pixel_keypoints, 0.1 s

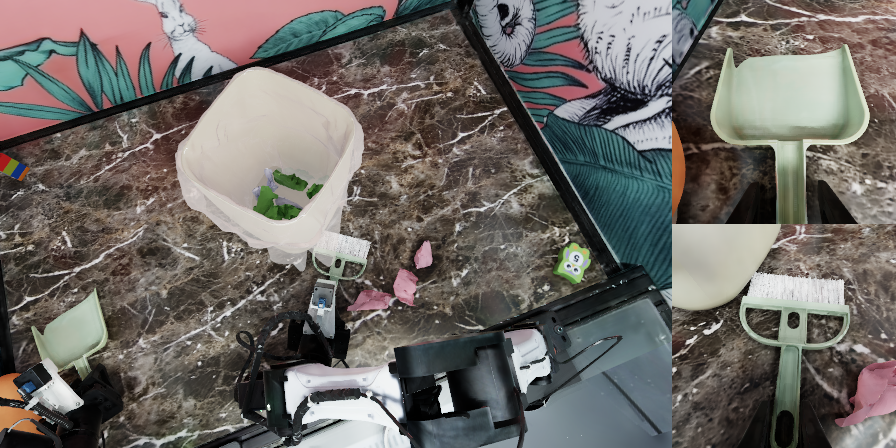R -18 151 716, 13 -53 84, 99 15 -5, 21. L -434 272 681, -39 -39 84, 83 -54 14, 38. Camera 750, 0 -28 -96

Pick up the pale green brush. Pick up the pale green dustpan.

R482701509488623509498625510 L243814498258722492249732500
